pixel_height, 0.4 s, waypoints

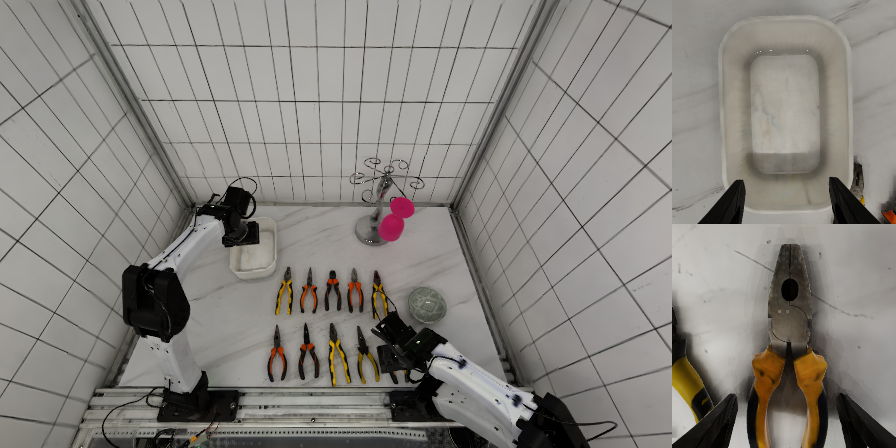R 178 878 234, -3 98 20, 99 -1 15, 76. L -292 745 562, -5 92 40, 99 0 12, 58. Camera 899, 0 76 65, 100 0 0

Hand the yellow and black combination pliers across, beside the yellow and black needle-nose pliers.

R398355052506500504501 L247240154500500500501
